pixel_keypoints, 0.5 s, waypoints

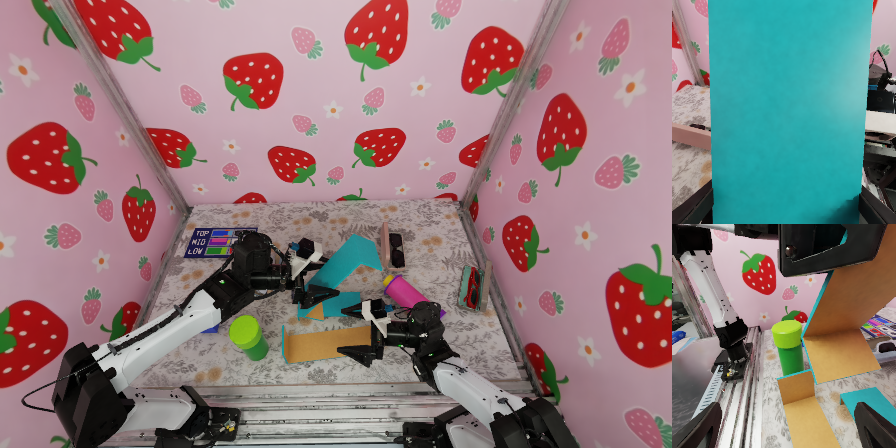R 22 250 696, -99 -4 11, 10 -66 75, 96. L -13 125 685, 97 6 25, 14 69 -71, 79. Camera 900, -2 -65 -76

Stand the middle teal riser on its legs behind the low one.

R576659504522689519528621527 L461539648490577737489551676
